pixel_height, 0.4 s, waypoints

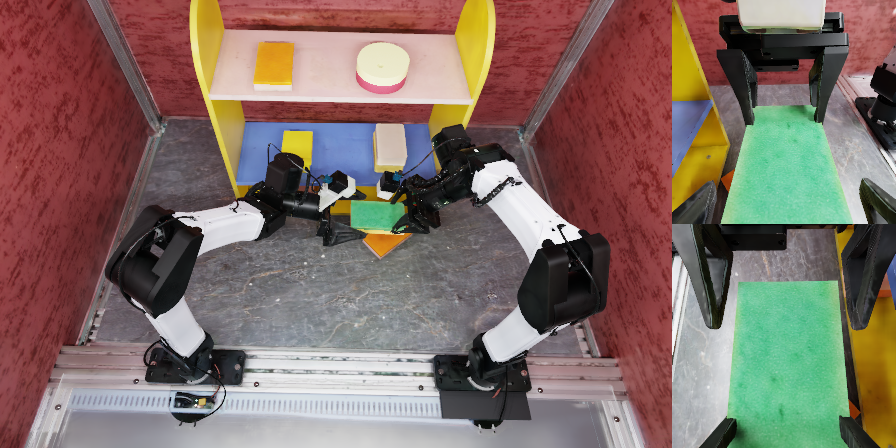R 141 726 466, -64 77 1, 2 1 100, 56. L 66 721 467, 97 23 -4, -4 0 -100, 91. Camera 923, 2 85 53, 100 -2 0

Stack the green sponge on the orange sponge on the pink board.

R395217197500500500490 L361214205501499499501
